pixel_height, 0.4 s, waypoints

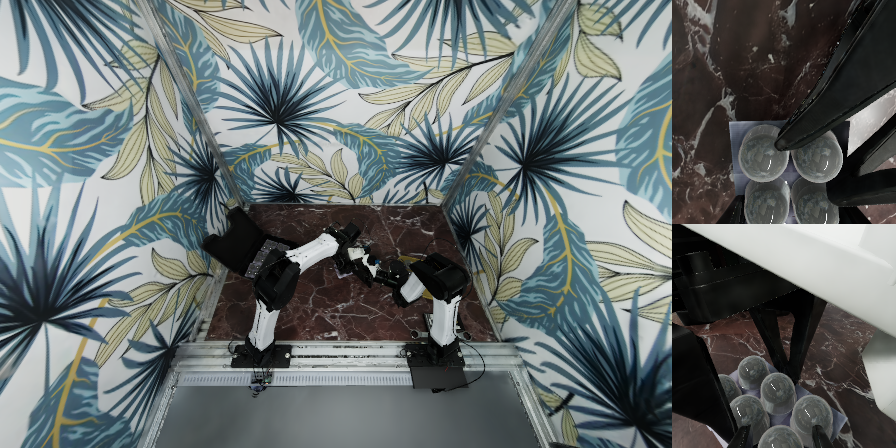R 98 824 415, -88 17 44, 45 2 90, 33. L 58 820 419, 22 97 7, 34 -1 -94, 50. Camera 900, 1 78 62, 100 -2 0

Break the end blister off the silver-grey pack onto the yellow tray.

R355268076500501500490 L346267080500500500497
